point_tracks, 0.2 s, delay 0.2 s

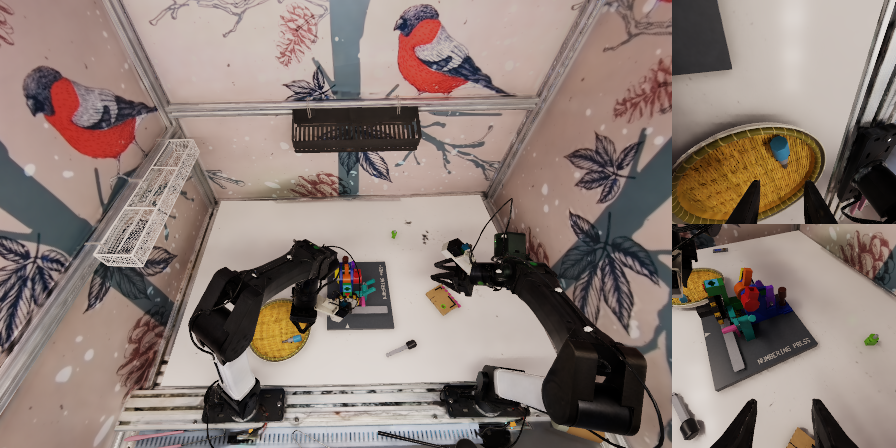R 278 131 798, -76 5 64, 44 -69 57, 35. L -91 279 805, -12 85 51, -1 52 -86, 30. Camera 883, -1 -64 -77
0: (485.4, 274.2, 0.720)
1: (435.1, 279.7, 0.782)
2: (439.8, 263.9, 0.813)
10: (306.0, 293.2, 0.743)
11: (302.0, 332.2, 0.784)
12: (304.0, 317.6, 0.826)

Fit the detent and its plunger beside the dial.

0: (485.4, 274.2, 0.720)
1: (435.1, 279.8, 0.782)
2: (439.8, 263.9, 0.813)
10: (310.5, 294.5, 0.757)
11: (300.3, 332.8, 0.793)
12: (303.5, 319.3, 0.836)
